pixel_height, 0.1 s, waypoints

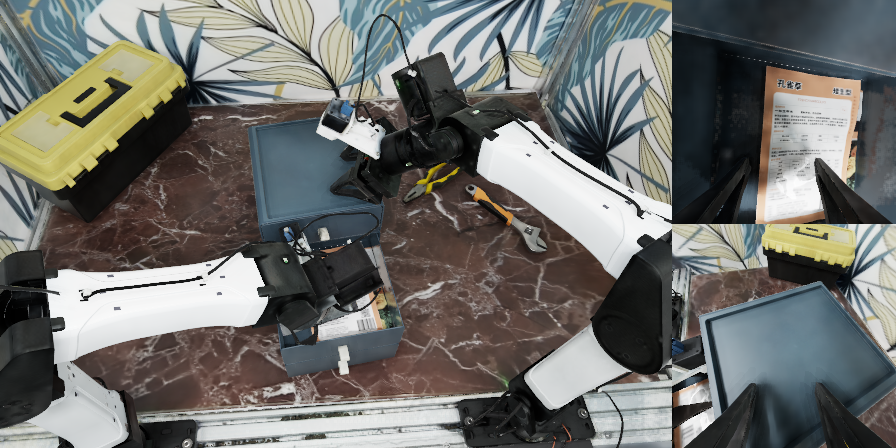R 12 541 452, -72 66 22, 24 -7 97, 63. L -26 671 299, 8 90 42, 94 -21 27, 65. Camera 777, 0 83 55, 100 0 0

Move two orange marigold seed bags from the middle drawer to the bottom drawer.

R350188208493502490499 L320303101502511498488
